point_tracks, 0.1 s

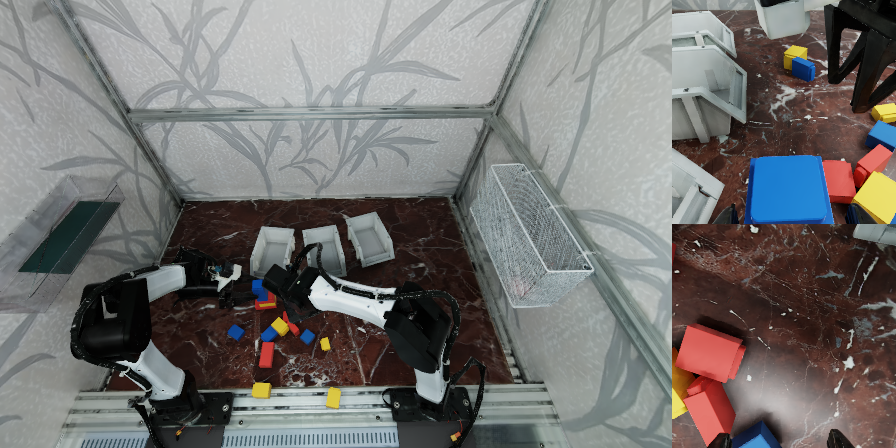R -87 240 829, -8 40 91, 93 -31 21, 45. L -237 187 842, 96 9 28, 11 77 -63, 50. Camera 886, -1 -63 -78
0: (304.4, 302.0, 0.719)
1: (294.4, 312.7, 0.822)
2: (316.2, 304.3, 0.836)
10: (209.3, 287.2, 0.809)
11: (253.2, 299.9, 0.820)
12: (254.8, 277.8, 0.865)

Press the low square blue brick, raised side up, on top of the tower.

0: (302.6, 300.9, 0.723)
1: (294.4, 314.9, 0.822)
2: (317.1, 311.2, 0.829)
10: (209.3, 287.3, 0.809)
11: (253.1, 300.1, 0.820)
12: (254.8, 277.7, 0.865)
